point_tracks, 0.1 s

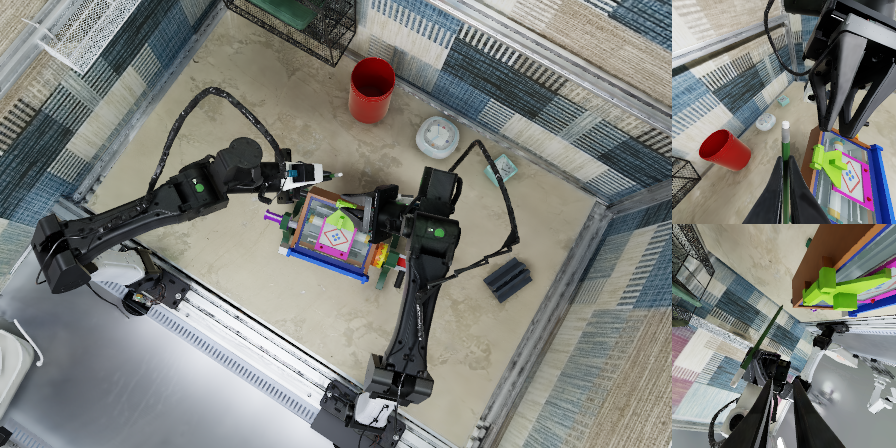R 22 -39 911, -79 -26 55, -8 94 32, 23. L -24 -93 929, 93 -6 37, 4 100 4, 6. Camera 1189, 0 -18 -98
0: (402.4, 219.5, 0.845)
1: (348.6, 192.6, 0.904)
2: (346.6, 214.2, 0.918)
10: (262.8, 177.5, 0.884)
11: (324.0, 183.1, 0.929)
12: (323.4, 169.4, 0.928)

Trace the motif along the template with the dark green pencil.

0: (402.4, 219.4, 0.845)
1: (348.6, 192.5, 0.904)
2: (346.6, 214.3, 0.918)
10: (257.5, 184.7, 0.854)
11: (323.9, 189.8, 0.878)
12: (324.0, 178.9, 0.875)
